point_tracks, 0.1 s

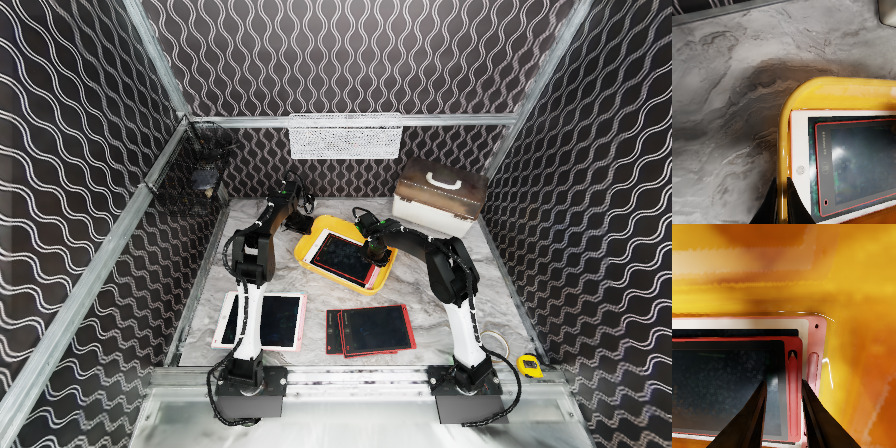R 138 142 1005, 1 49 87, 89 40 -23, 36. L -110 31 1048, 32 45 84, 86 23 -45, 9. Camera 897, -1 -63 -77
0: (376.6, 248.7, 0.900)
1: (365.8, 258.5, 1.012)
2: (379.5, 264.9, 0.998)
10: (294.3, 217.7, 0.947)
11: (311.0, 232.8, 1.041)
12: (305.0, 231.0, 1.054)

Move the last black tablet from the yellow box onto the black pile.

0: (368.8, 247.5, 0.917)
1: (358.2, 257.6, 1.026)
2: (371.3, 263.9, 1.015)
10: (294.6, 218.2, 0.947)
11: (310.3, 233.1, 1.043)
12: (306.2, 231.8, 1.052)
